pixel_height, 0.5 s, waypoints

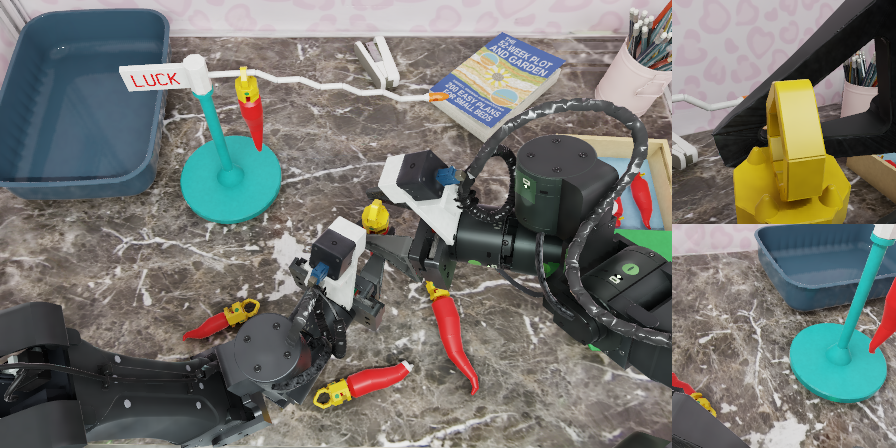R 37 482 256, -89 32 33, 32 -10 94, 45. L 44 520 257, 53 -8 85, 85 -5 -53, 27. Camera 716, 0 89 46, 100 0 0

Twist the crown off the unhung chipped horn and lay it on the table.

R372216234500500500455 L376233195500500500473
